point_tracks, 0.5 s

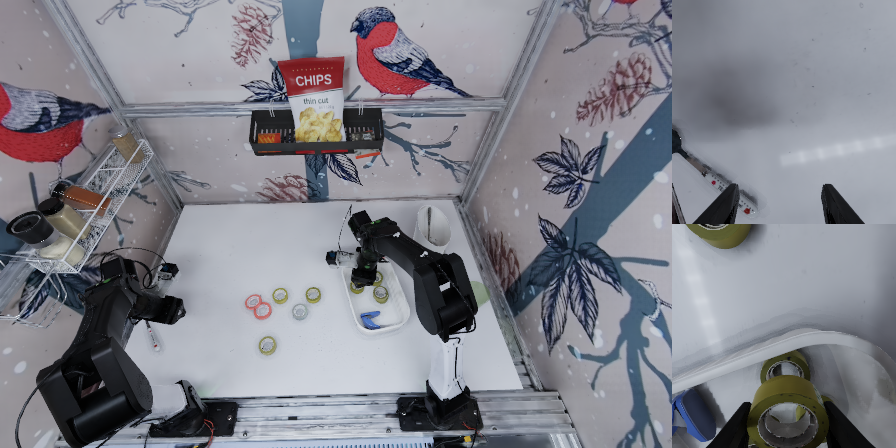R 73 166 930, -15 62 77, 15 -76 63, 48. L -456 243 834, 7 40 91, 98 13 -13, 56. Camera 886, -1 -64 -77
0: (368.7, 256.9, 0.837)
1: (358.4, 287.2, 0.909)
2: (360.6, 268.2, 0.951)
10: (143.8, 304.7, 0.725)
11: (184.4, 313.6, 0.830)
12: (159.5, 309.2, 0.839)

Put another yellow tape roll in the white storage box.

0: (368.2, 260.5, 0.858)
1: (358.4, 288.3, 0.932)
2: (360.1, 273.6, 0.967)
10: (143.8, 304.6, 0.725)
11: (184.5, 313.6, 0.830)
12: (159.5, 309.1, 0.839)
